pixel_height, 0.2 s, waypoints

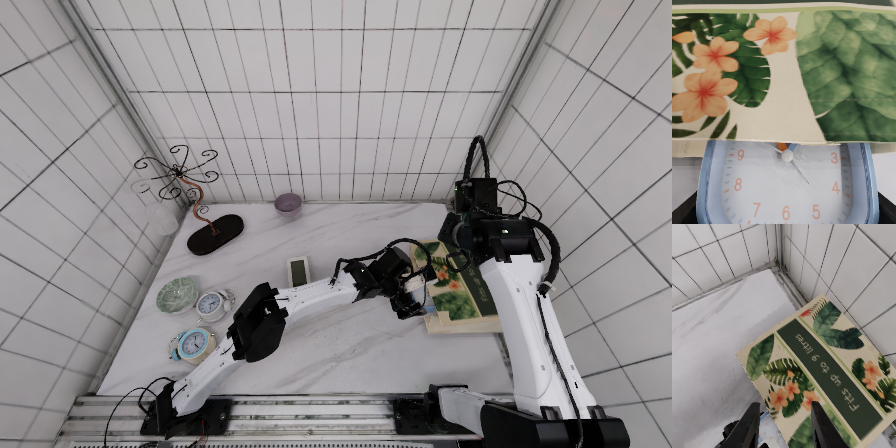R 302 485 383, 35 72 60, 87 0 -50, 36. L 234 712 325, 77 64 1, 10 -10 -99, 85. Camera 800, 0 76 65, 100 0 0

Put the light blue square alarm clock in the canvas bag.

R463234314500500500500 L418298090501500499496
